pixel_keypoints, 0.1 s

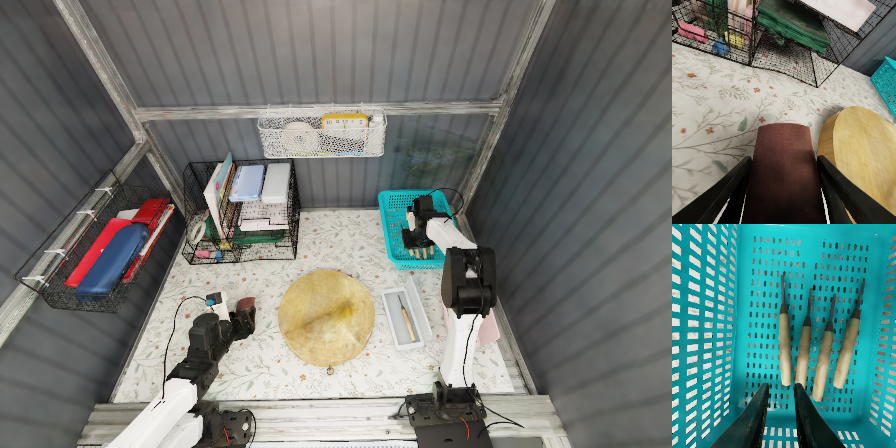R 277 71 1029, 1 32 95, 100 -9 2, 25. L -285 269 855, 13 -30 95, 93 -29 -21, 66. Camera 899, -3 -65 -76

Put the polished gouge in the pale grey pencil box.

R585515502567530502582528502 L387673500417629502397636498
